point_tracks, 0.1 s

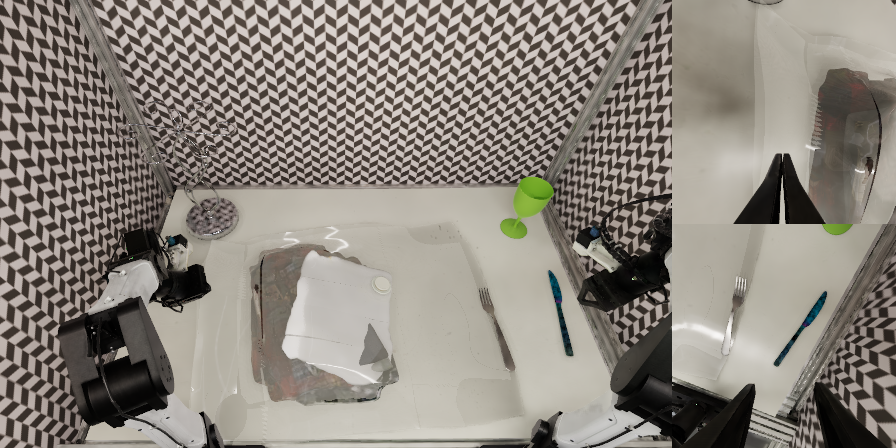R 524 140 790, -10 44 89, 90 -34 27, 62. L -301 149 903, 30 22 93, 91 -35 -21, 0. Camera 878, 0 -63 -78
0: (643.1, 273.8, 0.683)
1: (580.6, 301.2, 0.779)
2: (610.0, 285.5, 0.801)
10: (169.3, 284.3, 0.792)
11: (209.3, 287.2, 0.901)
12: (202.0, 289.9, 0.906)

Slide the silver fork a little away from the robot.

0: (643.0, 273.8, 0.683)
1: (580.6, 301.0, 0.780)
2: (609.8, 285.5, 0.801)
10: (185.5, 282.2, 0.791)
11: (215.2, 297.7, 0.896)
12: (206.9, 300.1, 0.897)
